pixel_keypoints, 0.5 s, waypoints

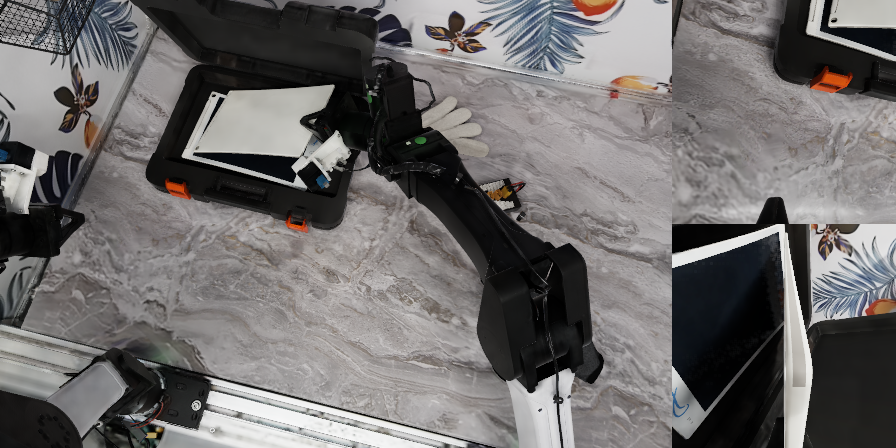R -46 -171 722, -77 -26 57, -40 -51 -77, 5. L -388 -6 641, 29 -20 94, 96 3 -29, 0. Camera 752, 0 -33 -94

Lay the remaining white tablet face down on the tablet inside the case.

R526355510468342493463331497 L159521500
